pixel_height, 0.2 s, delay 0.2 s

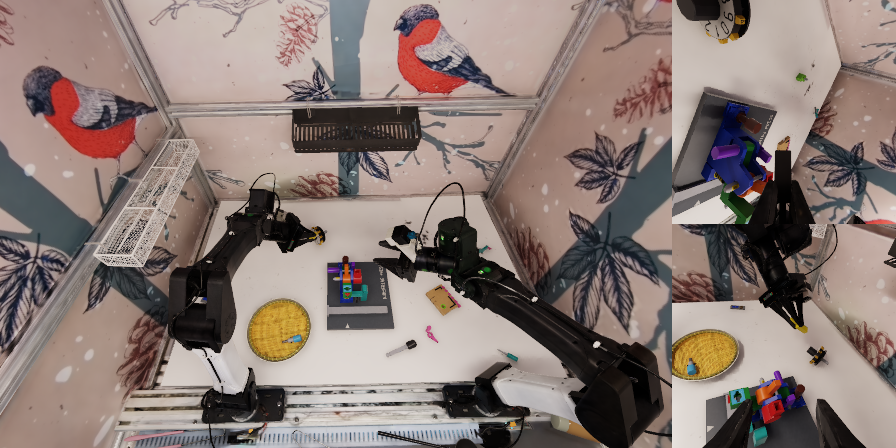R 104 605 406, -86 33 39, 35 -17 92, 41. L -85 693 527, 74 60 31, 46 -79 41, 10. Camera 883, -1 77 64, 100 1 0

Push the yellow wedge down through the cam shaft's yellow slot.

R381253278500500500499 L328236233467499482490
